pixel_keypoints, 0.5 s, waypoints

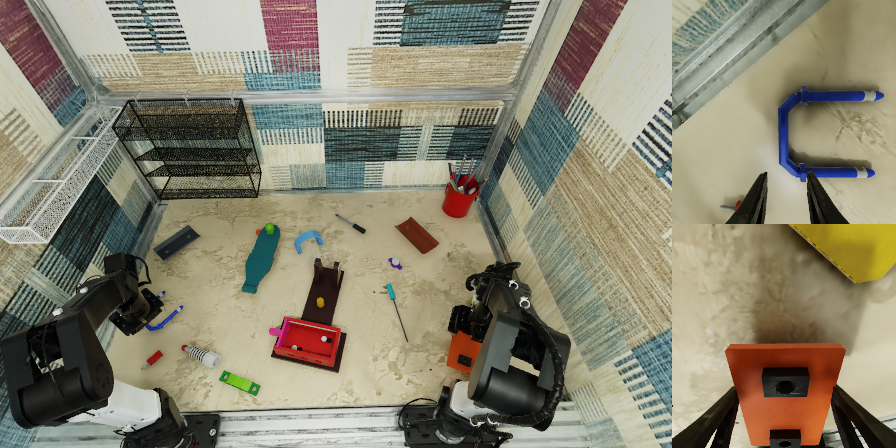R 336 287 848, 1 64 77, 92 29 -25, 75. L -495 253 874, -22 53 82, 58 -61 55, 31. Camera 881, -2 -63 -77

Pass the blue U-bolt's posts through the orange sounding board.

R647639500621662494643674506 L297623498317637496302656500
